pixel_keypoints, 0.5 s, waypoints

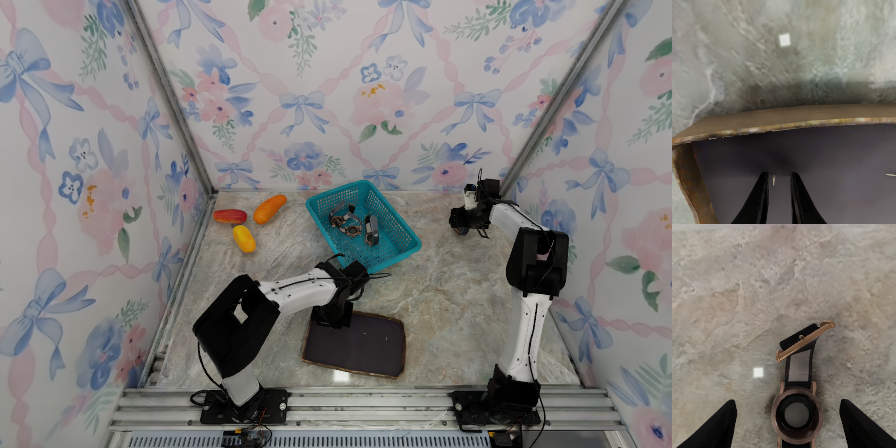R 453 -10 1090, -1 13 99, 100 3 1, 74. L -10 278 848, 0 62 78, 98 15 -11, 18. Camera 871, 2 -63 -77

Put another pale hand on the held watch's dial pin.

R638497526609505522637507522 L495624511502653507486649508
